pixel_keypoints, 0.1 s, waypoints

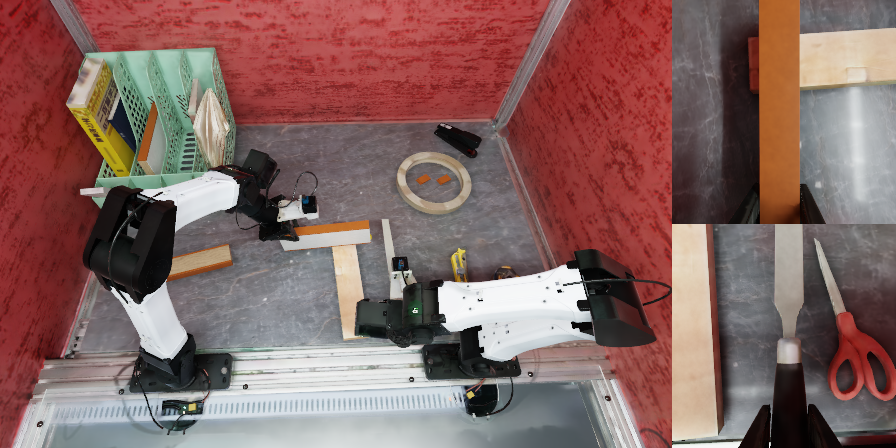R 136 187 801, 4 9 100, 100 -7 -3, 22. L -101 22 901, 52 44 73, 4 84 -54, 22. Camera 848, 1 -53 -85

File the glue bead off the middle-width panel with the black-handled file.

R568643503554624503563623504 L426479500459519506459509493
